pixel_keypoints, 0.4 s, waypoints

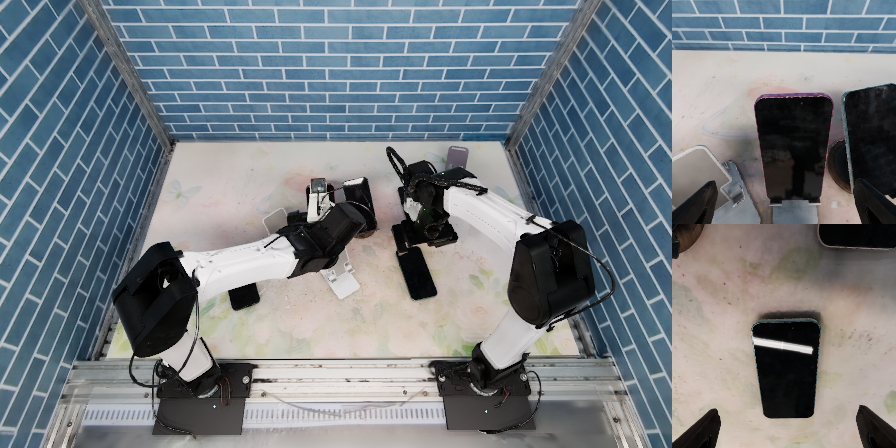R 205 56 869, -1 52 85, 98 -18 12, 92. L -41 -26 834, -10 -46 88, 99 -7 7, 93. Camera 854, 0 -54 -84

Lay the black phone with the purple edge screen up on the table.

R593495500560540499604527500 L492509546510469540463476537
